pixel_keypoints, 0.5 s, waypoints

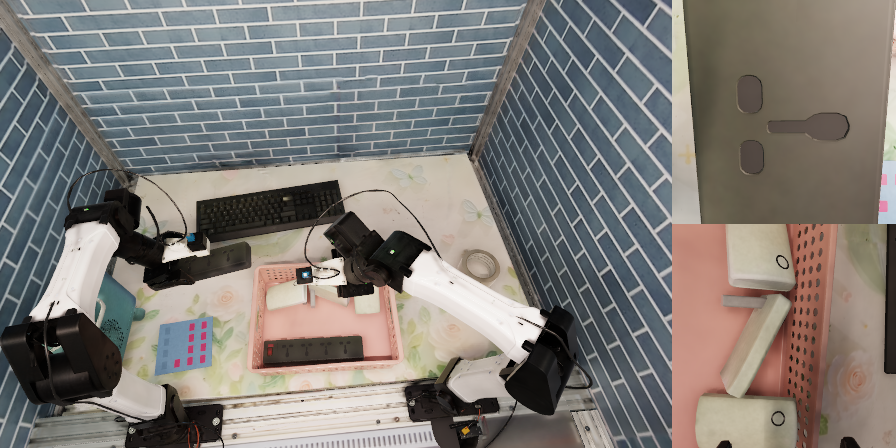R 11 108 790, -32 22 92, -13 -97 19, 49. L -331 102 825, 46 41 79, 16 84 -53, 57. Camera 904, -1 -57 -82

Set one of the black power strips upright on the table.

R536571548510609528513567541 L312546573346592578349571551
